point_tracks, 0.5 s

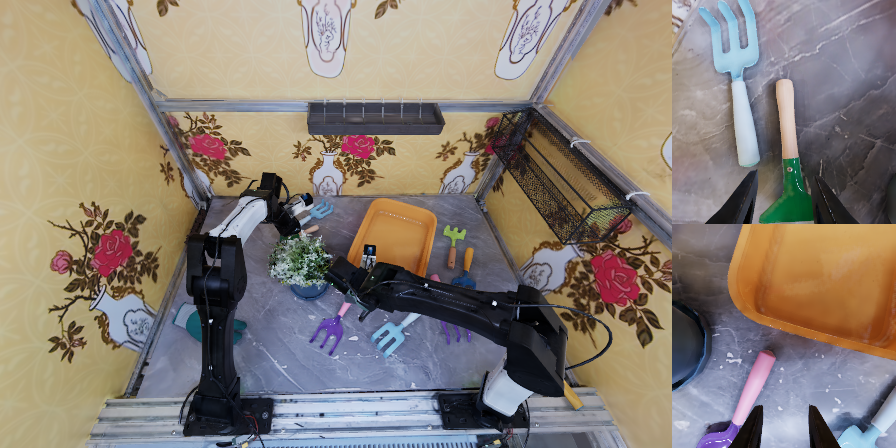R 79 179 735, 7 16 99, 99 9 -8, 31. L -143 9 916, 33 30 90, 57 70 -44, 36. Camera 796, 0 -64 -77
0: (366.6, 293.0, 0.617)
1: (355.5, 287.6, 0.738)
2: (373.9, 289.6, 0.733)
10: (276.2, 215.1, 0.809)
11: (298.7, 232.2, 0.904)
12: (290.6, 220.9, 0.929)

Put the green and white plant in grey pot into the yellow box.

0: (373.8, 264.0, 0.596)
1: (348.1, 263.1, 0.705)
2: (365.6, 259.1, 0.718)
10: (276.2, 215.1, 0.809)
11: (298.8, 232.2, 0.904)
12: (290.6, 220.8, 0.929)
